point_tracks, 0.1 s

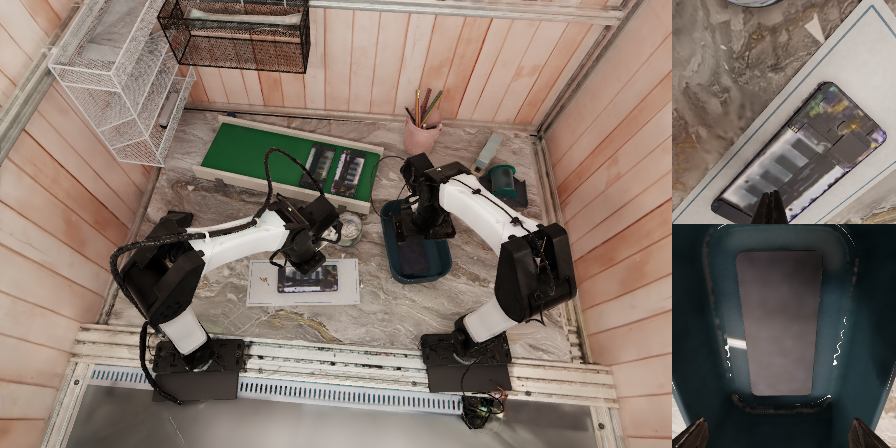R 200 34 935, 0 47 88, 100 -8 4, 86. L -73 97 949, 6 41 91, 67 66 -34, 1. Camera 942, 0 -46 -89
0: (429.2, 213.4, 0.830)
1: (397.0, 240.0, 0.933)
2: (440.4, 236.4, 0.938)
10: (298.7, 246.2, 0.839)
11: (308.9, 266.6, 0.945)
12: (303.3, 260.6, 0.952)

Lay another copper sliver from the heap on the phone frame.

0: (429.2, 213.4, 0.830)
1: (396.9, 240.0, 0.933)
2: (440.6, 236.3, 0.938)
10: (307.4, 245.4, 0.832)
11: (317.5, 265.3, 0.938)
12: (312.0, 259.8, 0.945)
